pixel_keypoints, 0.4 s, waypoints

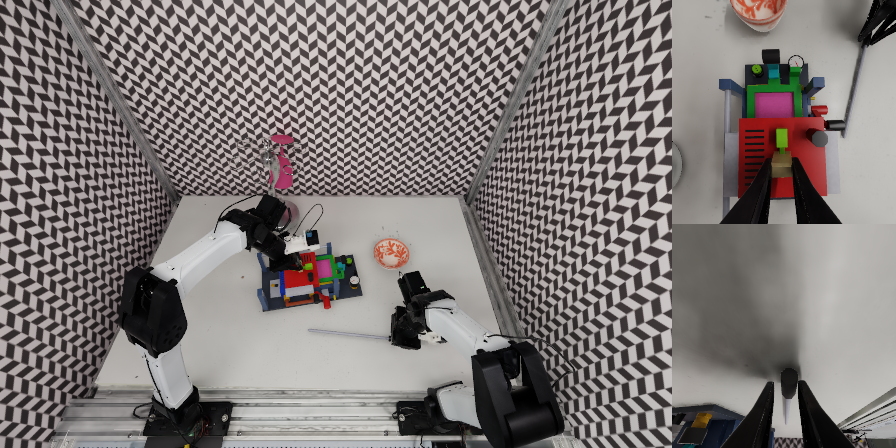R 163 313 853, -24 57 78, -12 78 -61, 26. L -107 112 867, 49 48 72, 16 76 -62, 20. Camera 880, -1 -63 -77

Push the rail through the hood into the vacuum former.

R577649503558656505558686498 L435533502463566506462554497
